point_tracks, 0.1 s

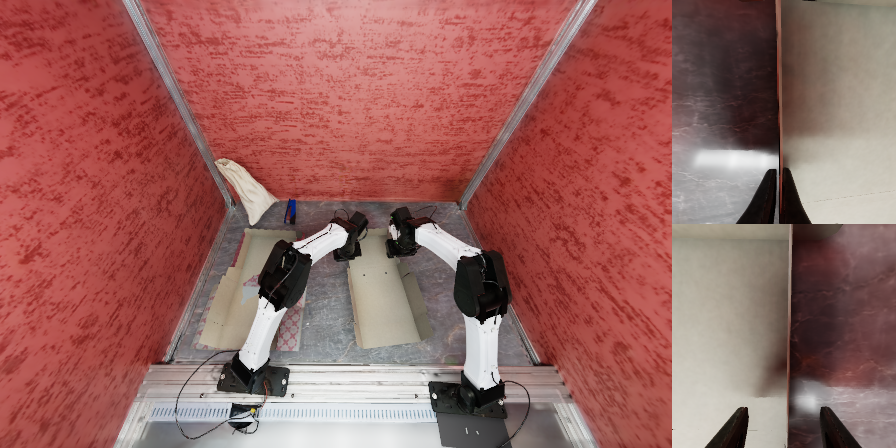R 238 121 895, -5 45 89, 99 -9 10, 49. L 45 133 885, 7 47 88, 99 -15 0, 2. Camera 800, 1 -63 -77
0: (404.6, 242.8, 0.788)
1: (386.8, 254.7, 0.891)
2: (403.2, 253.0, 0.898)
10: (346.4, 245.8, 0.780)
11: (350.0, 256.9, 0.885)
12: (344.6, 257.8, 0.885)

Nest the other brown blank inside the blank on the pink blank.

0: (412.8, 245.9, 0.745)
1: (391.1, 256.1, 0.850)
2: (408.4, 255.0, 0.859)
10: (345.7, 246.1, 0.780)
11: (349.1, 257.4, 0.885)
12: (344.1, 258.1, 0.885)
